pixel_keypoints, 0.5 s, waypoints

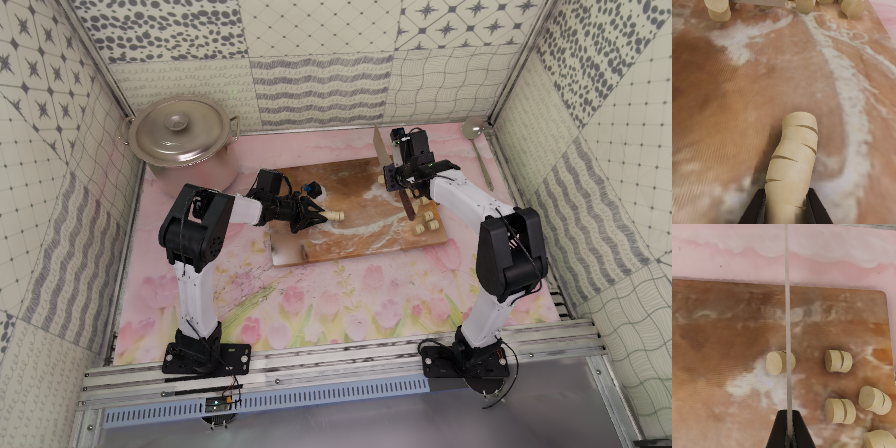R 158 -133 1025, -17 -15 97, 97 -20 14, 3. L -40 -23 1070, 85 11 52, 22 82 -53, 23. Camera 944, 2 -51 -86

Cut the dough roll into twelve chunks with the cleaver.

R573431514554432514560430513 L447480500487495502484481498
